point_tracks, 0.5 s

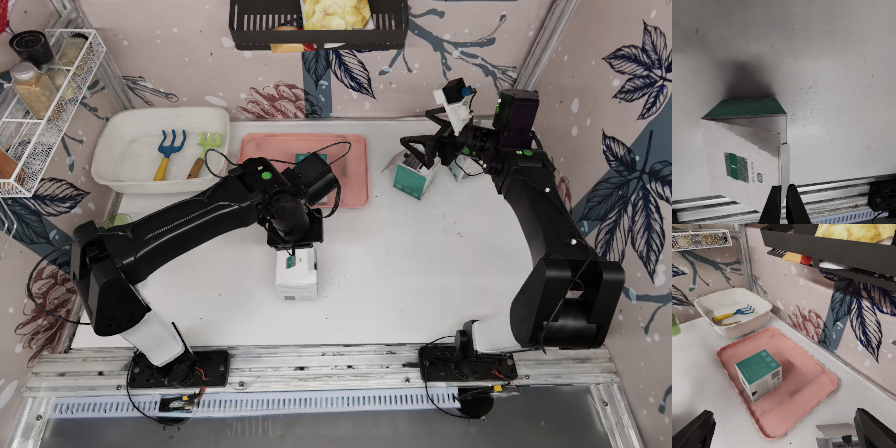R 167 -192 770, -77 -35 54, 61 -67 43, 89. L -62 38 778, 15 38 91, 99 -10 -12, 3. Camera 867, 1 -53 -85
0: (476.9, 142.7, 0.705)
1: (404.8, 144.1, 0.746)
2: (432.8, 113.7, 0.793)
10: (290.0, 219.7, 0.668)
11: (310.8, 242.1, 0.777)
12: (299.9, 243.2, 0.779)

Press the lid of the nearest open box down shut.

0: (476.9, 142.9, 0.705)
1: (404.8, 144.2, 0.746)
2: (432.8, 113.9, 0.793)
10: (283.0, 219.5, 0.669)
11: (317.1, 245.4, 0.776)
12: (266.6, 247.2, 0.777)
